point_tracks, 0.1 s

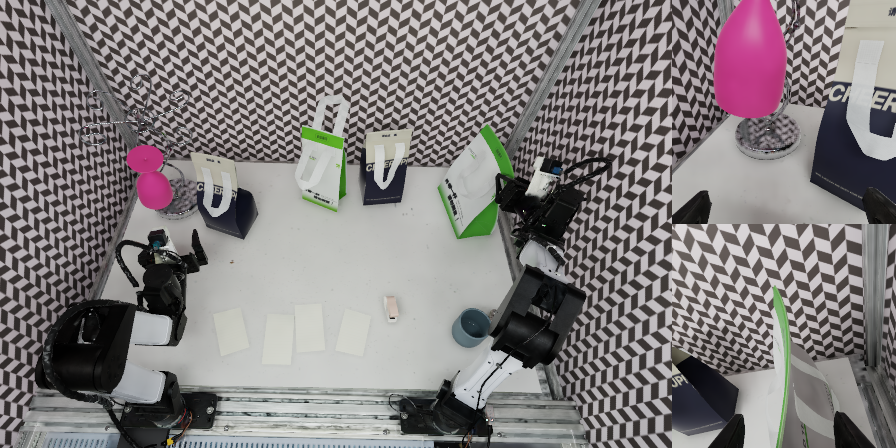R 425 -107 959, -14 -69 71, 94 14 32, 50. L -393 36 953, -22 -76 61, 98 -19 11, 94. Camera 970, 3 -55 -83
0: (533.3, 213.3, 0.874)
1: (497.6, 177.9, 0.948)
2: (520.4, 182.9, 0.970)
10: (173.2, 280.5, 0.879)
11: (198.6, 234.4, 0.960)
12: (151.1, 243.5, 0.947)

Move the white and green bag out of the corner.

0: (528.1, 207.6, 0.892)
1: (495.2, 172.3, 0.966)
2: (518.3, 177.3, 0.985)
